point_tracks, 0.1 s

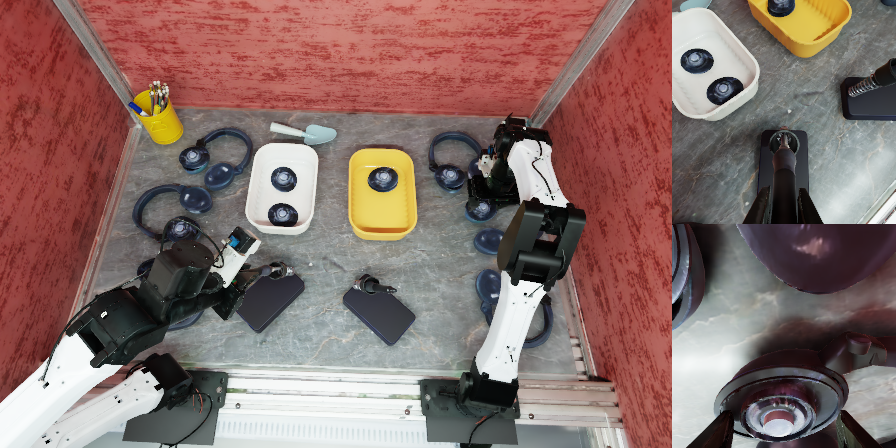R 372 -46 977, 2 48 88, 100 -1 -2, 60. L -159 89 710, 46 -16 87, 74 61 -28, 16. Camera 901, 1 -43 -90
0: (501.4, 177.8, 0.871)
1: (468.6, 205.9, 0.978)
2: (500.9, 205.6, 0.976)
10: (197.1, 293.7, 0.605)
11: (254.9, 279.4, 0.705)
12: (241.6, 266.7, 0.715)

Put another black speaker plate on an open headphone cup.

0: (502.5, 175.7, 0.862)
1: (468.5, 203.1, 0.969)
2: (501.4, 202.9, 0.968)
10: (197.9, 291.1, 0.606)
11: (251.0, 277.8, 0.710)
12: (243.7, 270.6, 0.716)
